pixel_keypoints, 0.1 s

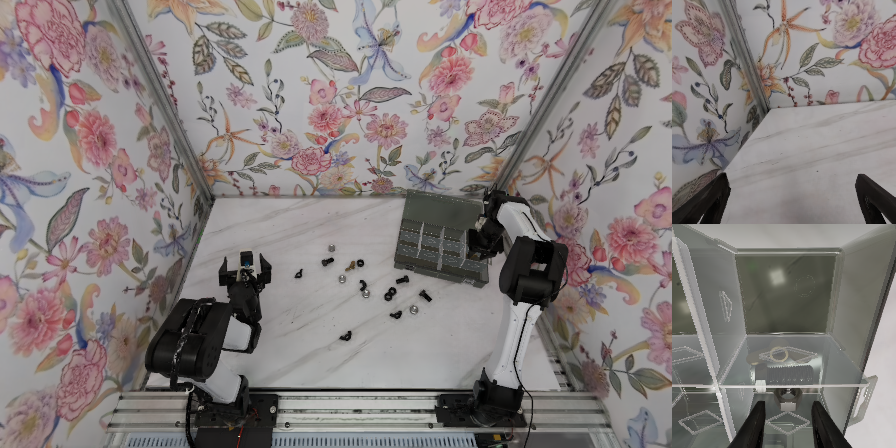R 463 104 999, 0 64 77, 96 21 -18, 34. L -271 105 886, -29 -70 65, 94 -6 35, 95. Camera 890, 0 -64 -77

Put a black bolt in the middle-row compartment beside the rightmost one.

R654511491633543490647548492 L412605500
